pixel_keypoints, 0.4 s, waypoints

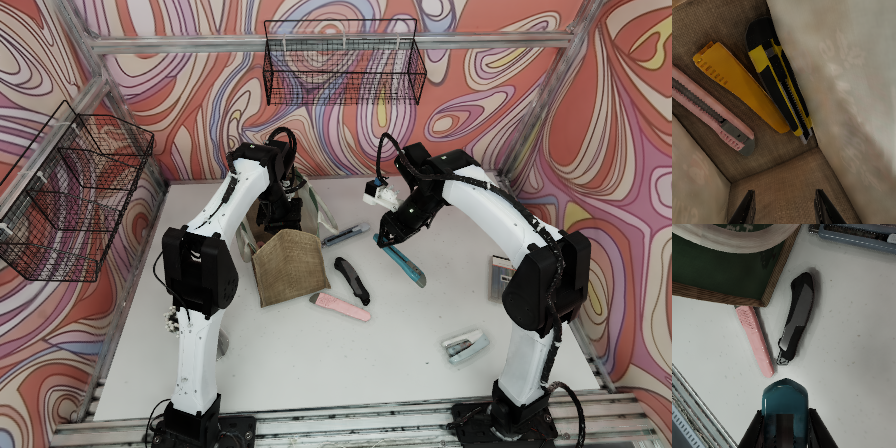R 111 39 785, -44 58 68, 66 -31 69, 27. L -114 22 852, 18 61 77, 98 -10 -16, 37. Camera 827, 0 -62 -78

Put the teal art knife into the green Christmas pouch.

R571451443524496439534497432 L419439372460478393432485406
